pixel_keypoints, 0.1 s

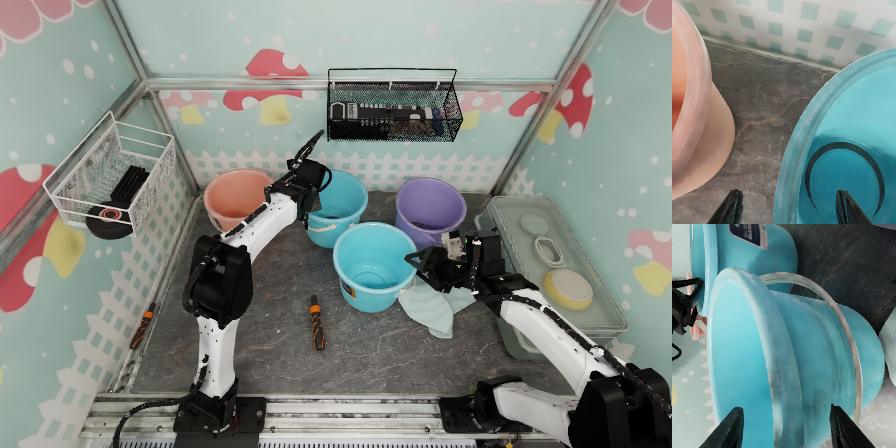R 200 104 796, -66 -6 75, 53 66 53, 52. L -109 -67 931, -17 -9 98, 97 -21 15, 52. Camera 848, 2 -64 -77

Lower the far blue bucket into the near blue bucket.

R623574500573549503583572498 L466467500474463499453470501
